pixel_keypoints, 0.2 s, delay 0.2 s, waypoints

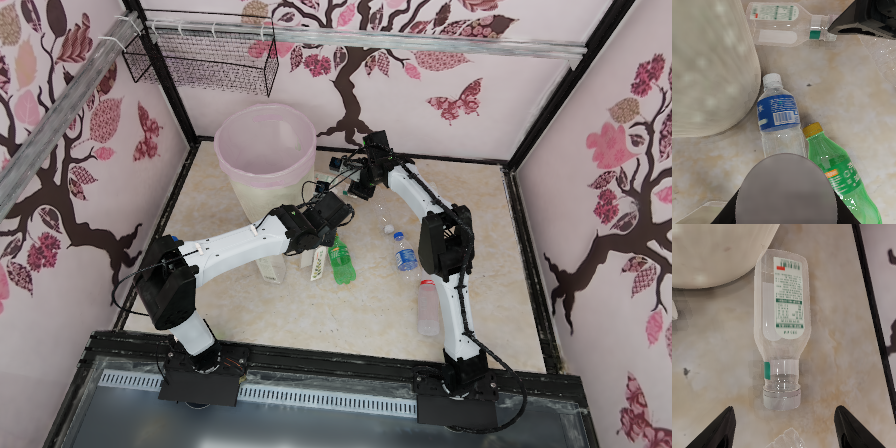R 55 -127 1064, -40 6 91, 29 -94 18, 63. L -48 7 908, 4 -9 99, 98 19 -2, 40. Camera 935, 2 -54 -84

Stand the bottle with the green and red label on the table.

R537427500514455501522422499 L478513501486507501479505500
